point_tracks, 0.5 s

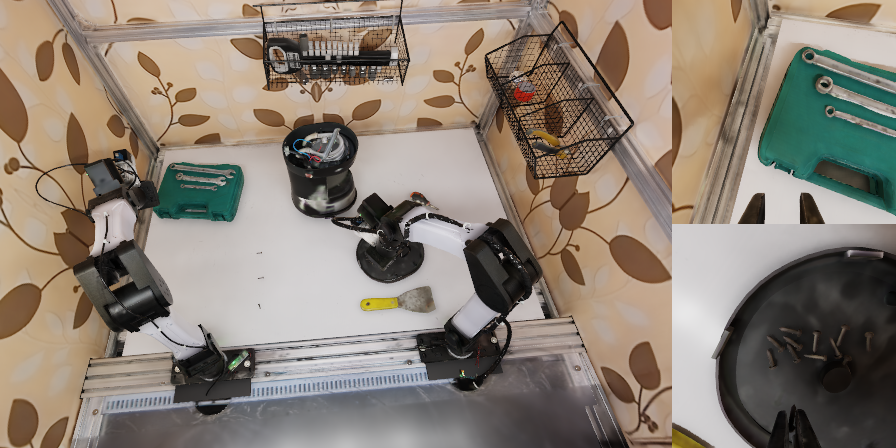R 124 95 1000, -6 43 90, 71 -62 35, 4. L -507 -82 975, -17 -21 96, 97 -23 13, 19. Camera 956, -2 -52 -86
0: (389.8, 241.7, 0.892)
1: (378.4, 261.8, 0.996)
2: (384.3, 256.0, 1.004)
10: (128.6, 199.6, 0.859)
11: (153.0, 191.6, 0.977)
12: (137.7, 194.8, 0.972)

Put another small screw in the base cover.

0: (393.0, 242.0, 0.900)
1: (378.9, 260.8, 1.004)
2: (383.2, 255.7, 1.012)
10: (128.6, 199.7, 0.859)
11: (152.9, 191.6, 0.977)
12: (137.8, 194.8, 0.972)
